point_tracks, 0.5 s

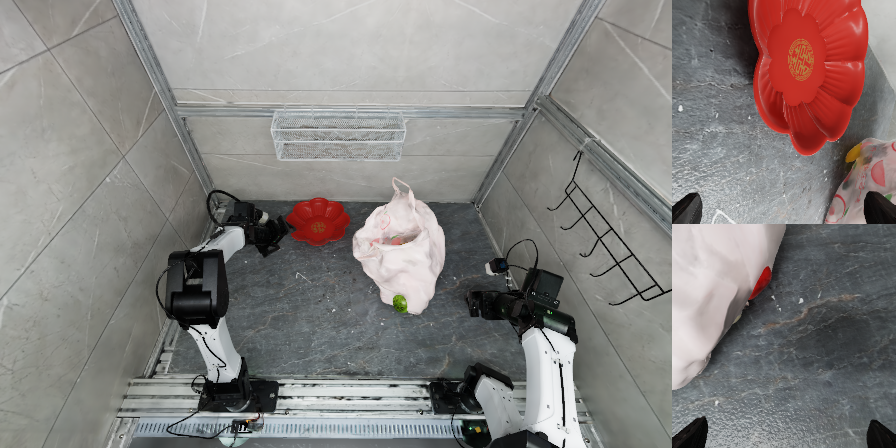R 411 207 752, -3 6 100, 100 -2 3, 92. L -179 50 946, 56 10 82, 66 -66 -36, 92. Camera 872, 1 -65 -76
0: (513.2, 309.7, 0.633)
1: (463.9, 298.9, 0.751)
2: (503.7, 297.9, 0.754)
10: (257.5, 235.8, 0.847)
11: (294.4, 227.7, 0.926)
12: (275.5, 248.2, 0.966)

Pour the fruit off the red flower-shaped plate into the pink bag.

0: (513.2, 309.6, 0.632)
1: (463.9, 298.9, 0.751)
2: (503.7, 297.9, 0.754)
10: (256.1, 233.8, 0.838)
11: (293.6, 224.9, 0.916)
12: (274.7, 245.7, 0.959)
